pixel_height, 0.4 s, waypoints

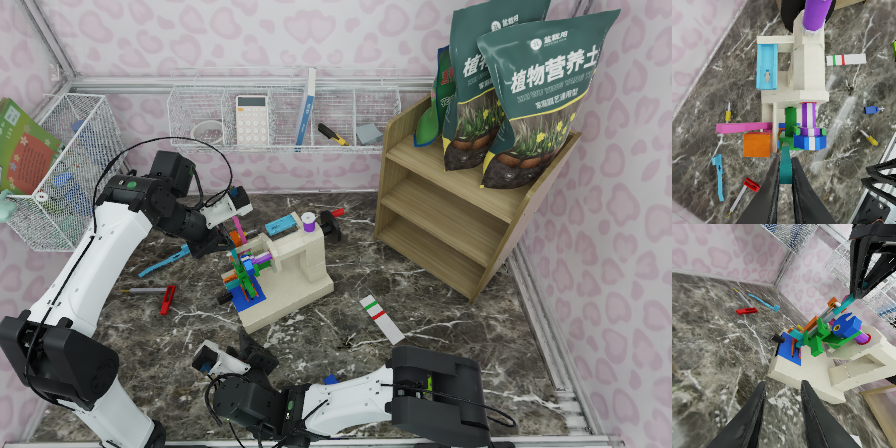R -202 735 306, -47 29 83, 66 -51 55, 36. L -229 632 480, 42 87 26, 51 2 -86, 10. Camera 879, -1 77 64, 100 1 0

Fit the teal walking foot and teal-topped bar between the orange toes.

R237344144499500500501 L229238259502501498490
